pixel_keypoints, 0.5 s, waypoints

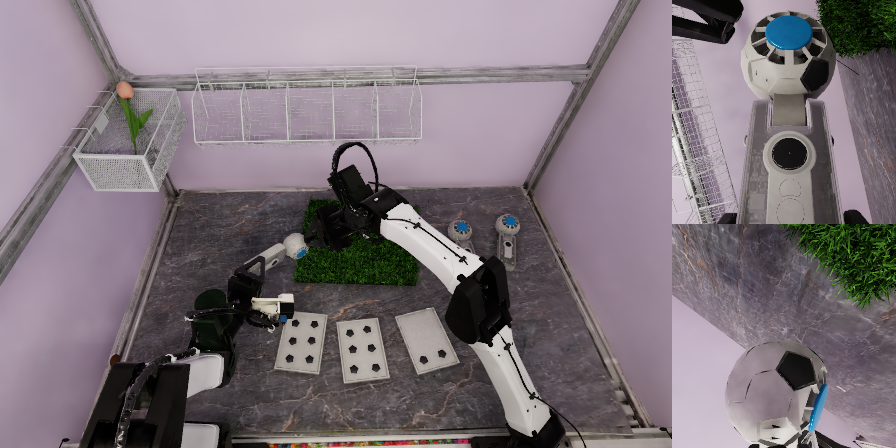R -61 36 900, -68 34 64, 35 93 -12, 18. L -176 101 867, 29 -65 70, -24 66 72, 46. Camera 878, -1 -64 -77

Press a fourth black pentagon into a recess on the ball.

R507499506470516505474534506 L399629500424570481424562519
